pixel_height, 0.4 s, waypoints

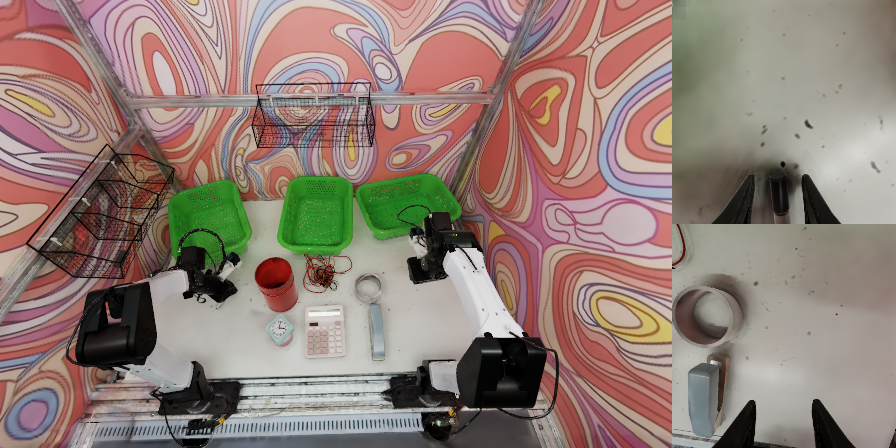R 230 713 394, -5 97 24, 98 1 19, 40. L -370 861 432, 25 90 35, 83 -1 -56, 33. Camera 881, -1 77 64, 100 1 0

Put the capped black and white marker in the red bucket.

R419275168500500500499 L218299026546500469501
